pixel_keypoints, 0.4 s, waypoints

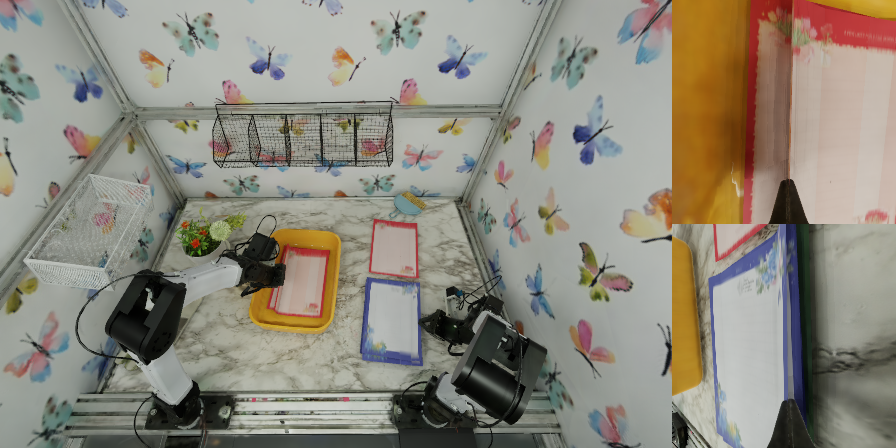R 252 286 878, -56 9 83, 73 52 43, 1. L -179 174 956, 26 30 92, 97 -9 -24, 1. Camera 901, -1 -63 -77

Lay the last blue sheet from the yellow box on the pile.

R624658497585645500588647496 L426574500446582501443582499
